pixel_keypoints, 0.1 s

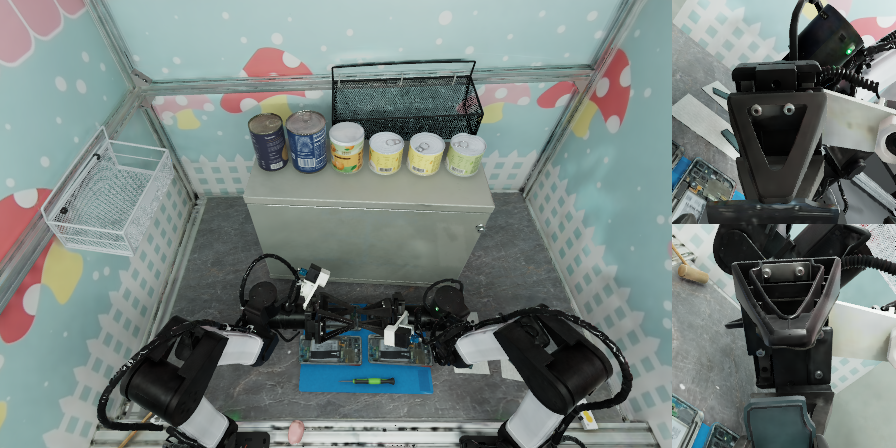R 58 207 779, -100 1 3, -1 -99 -11, 26. L 25 203 774, 100 0 -4, -4 17 -98, 77. Camera 908, -3 -62 -78

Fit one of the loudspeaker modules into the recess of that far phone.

R580640500526653500526627500 L461634506515650503515620511
